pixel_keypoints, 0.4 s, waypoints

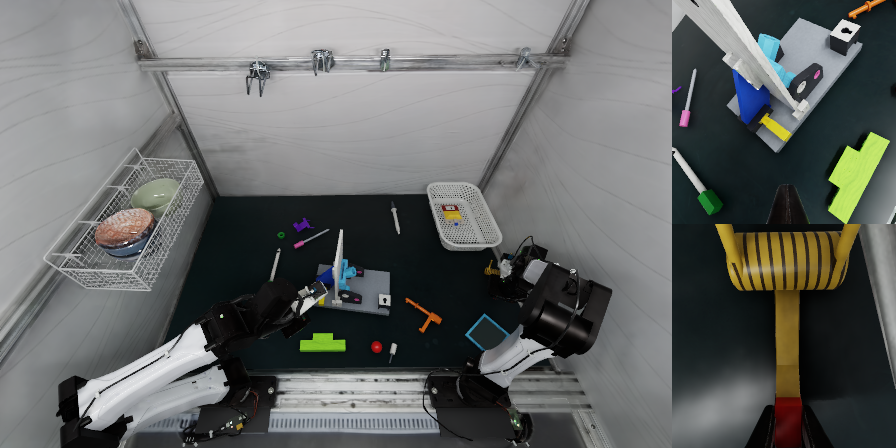R 525 232 900, 8 46 88, 95 23 -21, 15. L -78 209 712, 46 5 89, 52 80 -31, 0. Camera 862, -1 -65 -76

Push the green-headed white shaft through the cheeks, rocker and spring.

R681584461657599463664601467 L433628551466622543451598557
